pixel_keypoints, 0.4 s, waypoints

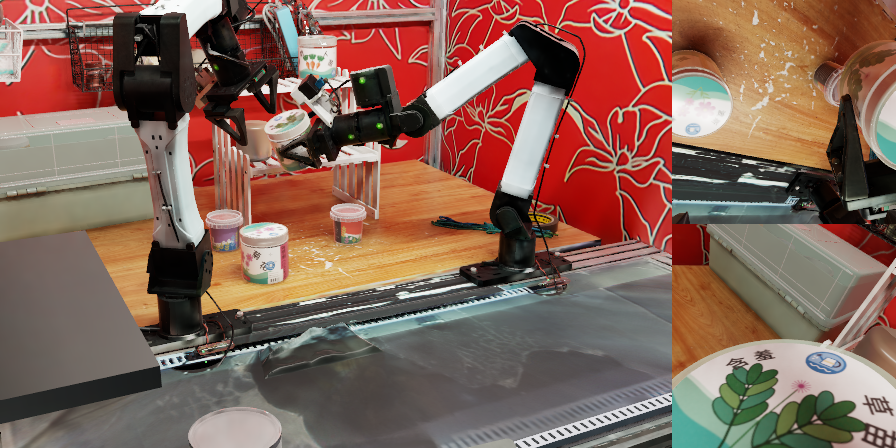R -79 -157 1492, -91 11 41, 26 -62 74, 81. L -136 -172 1364, 32 76 56, 46 -64 61, 90. Camera 550, 0 -95 -33

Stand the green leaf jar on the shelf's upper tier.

R506273524440285534465265529 L377303451430396424360422462
